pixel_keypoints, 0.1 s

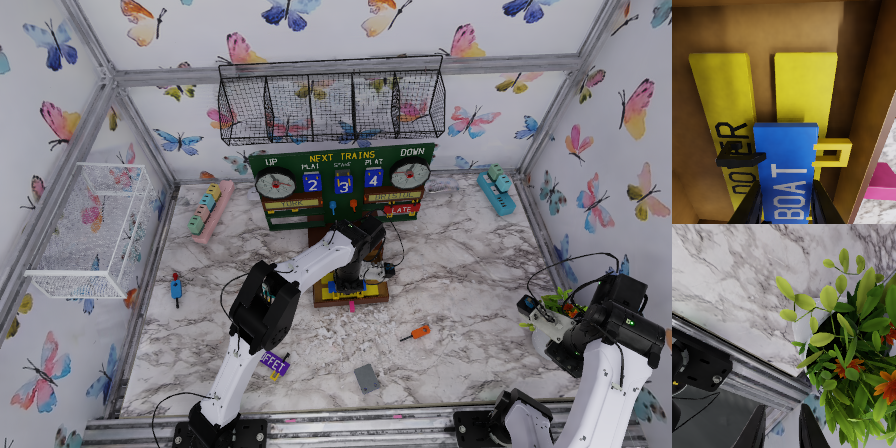R 445 246 739, 20 41 89, 72 -68 16, 25. L 29 160 992, -1 53 85, 8 85 -52, 31. Camera 945, -2 -57 -82

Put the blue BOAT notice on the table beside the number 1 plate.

R749675500717701499733673501 L516580440515618451513595446
